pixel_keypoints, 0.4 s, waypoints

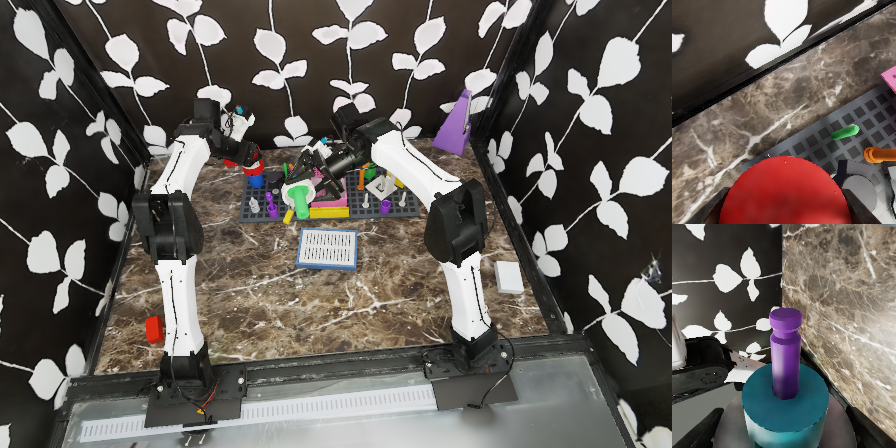R -84 -79 811, -85 49 21, 46 46 76, 75. L -252 -207 1020, 34 -5 94, 88 37 -30, 64. Camera 880, -1 -55 -84

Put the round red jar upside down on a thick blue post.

R508408501458440520469458481 L389393519421406523410398510
